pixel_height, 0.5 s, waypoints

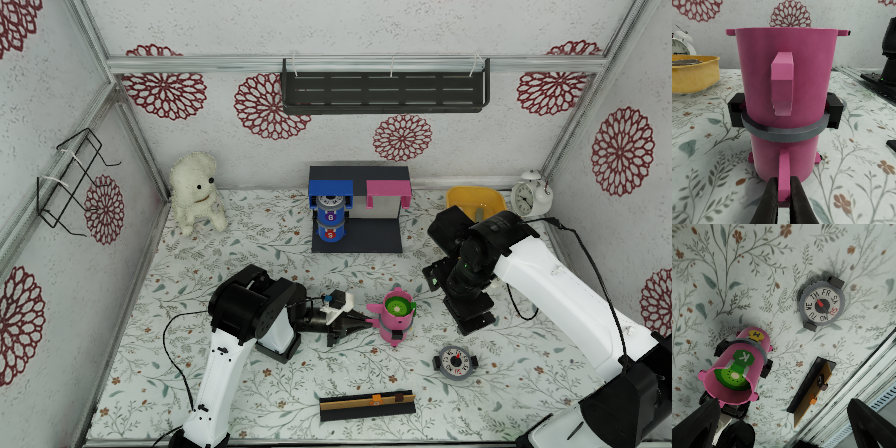R 217 695 369, -5 100 6, 41 7 -91, 94. L 70 860 418, 100 7 -2, -2 -2 -100, 7. Camera 897, 0 77 64, 100 0 0

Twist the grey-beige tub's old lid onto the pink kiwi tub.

R457347077498518499501 L366323037501500500493
